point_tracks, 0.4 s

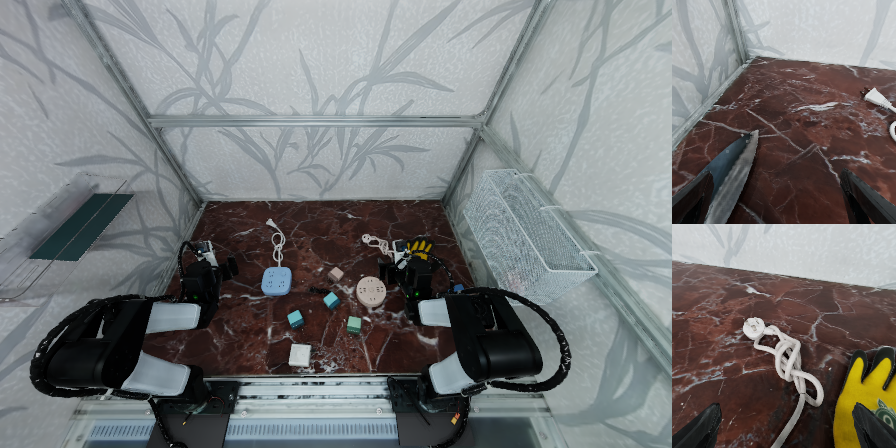R 199 120 826, -15 -44 89, 98 -18 8, 93. L -409 120 809, -30 -46 84, 95 -21 22, 93. Camera 797, 0 -64 -77
0: (407.6, 281.0, 0.719)
1: (377.4, 261.6, 0.821)
2: (408.7, 255.5, 0.830)
10: (211.0, 282.6, 0.709)
11: (233.6, 255.2, 0.822)
12: (198.2, 263.2, 0.797)

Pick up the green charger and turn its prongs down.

0: (407.1, 281.2, 0.687)
1: (376.3, 262.0, 0.792)
2: (409.0, 256.5, 0.801)
10: (208.7, 277.5, 0.689)
11: (233.7, 251.3, 0.803)
12: (197.4, 258.0, 0.780)
